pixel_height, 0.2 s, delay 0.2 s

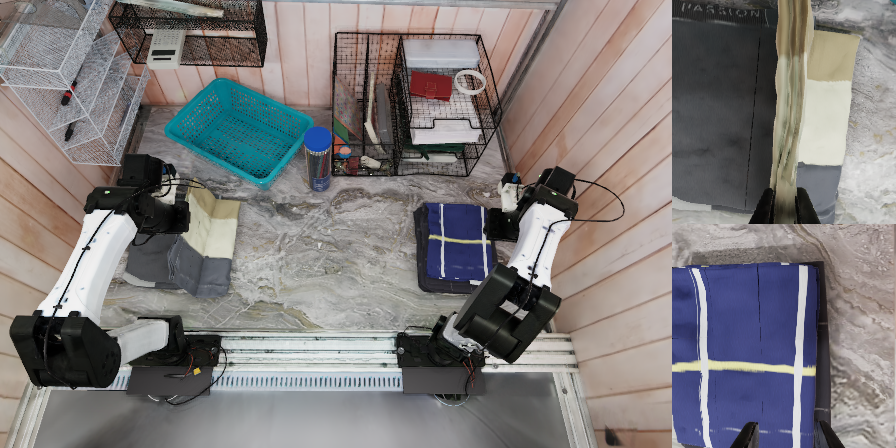R 384 812 419, -3 94 33, 100 6 -8, 32. L -341 797 423, 4 94 34, 100 -5 3, 9. Camera 950, 2 88 47, 100 -2 0

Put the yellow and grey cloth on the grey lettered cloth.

R495230138500500500500 L150225126498504500491
